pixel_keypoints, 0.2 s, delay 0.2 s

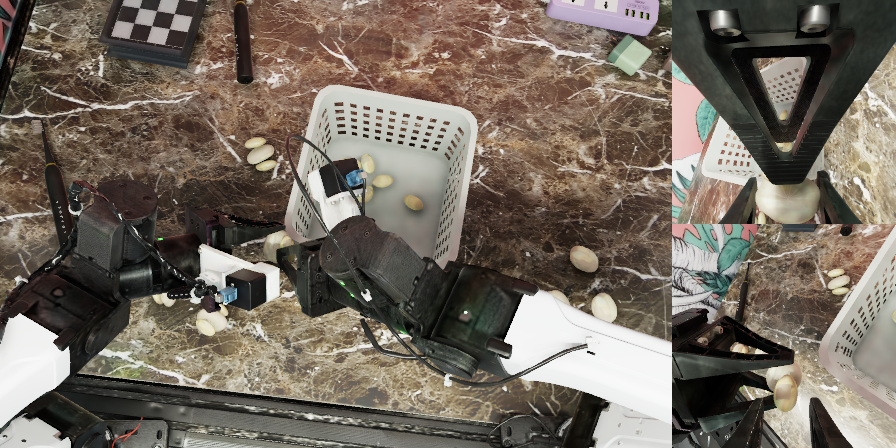R -41 33 729, -63 -21 75, 78 -17 61, 32. L -73 26 755, 86 -14 50, -2 95 30, 41. Camera 883, -1 -33 -94

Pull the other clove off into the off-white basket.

R525585516433544513474531516 L332561500436547492436522508
